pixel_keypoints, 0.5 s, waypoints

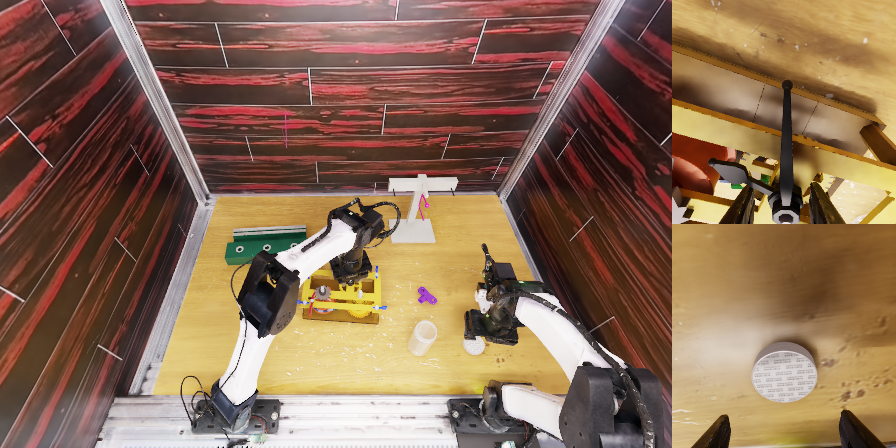R 375 293 818, 0 63 78, 99 10 -9, 68. L 38 159 887, 1 65 76, 96 -21 17, 31. Camera 885, -1 -63 -77

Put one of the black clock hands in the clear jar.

R662641500624665500663671500 L515546492521579493507585495
